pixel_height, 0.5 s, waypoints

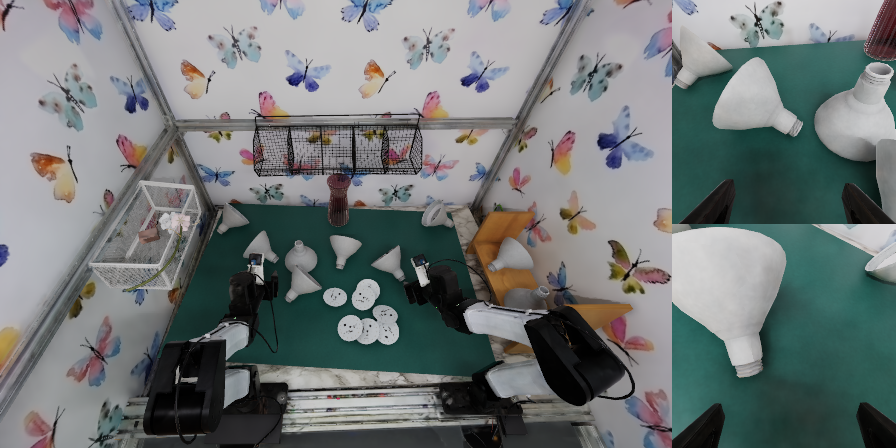R 279 811 480, -11 60 79, 92 -24 31, 92. L -228 777 479, 2 41 91, 100 8 -6, 75. Camera 885, 0 75 66, 100 -1 0

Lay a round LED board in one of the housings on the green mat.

R403286086476479478500 L267277107488522505487
